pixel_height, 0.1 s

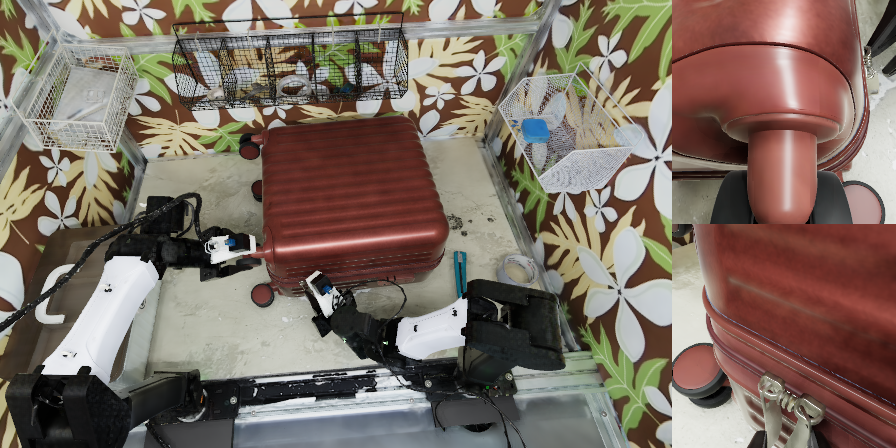R -65 773 305, -63 31 71, 75 0 66, 17. L -206 692 356, 67 68 30, 11 30 -95, 46. Camera 888, -1 85 53, 100 2 0

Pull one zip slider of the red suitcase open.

R312292115500500500491 L245256196500500500456
